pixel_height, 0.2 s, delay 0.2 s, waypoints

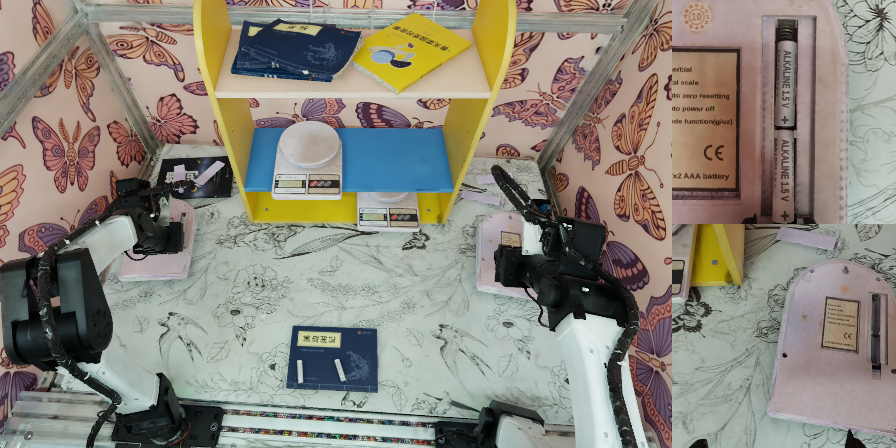R 330 647 372, 4 72 70, 100 0 -5, 60. L -389 790 495, -4 90 42, 100 1 7, 22. Camera 848, 0 82 57, 100 1 0

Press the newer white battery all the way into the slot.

R514257201500501500501 L173242061503501500501
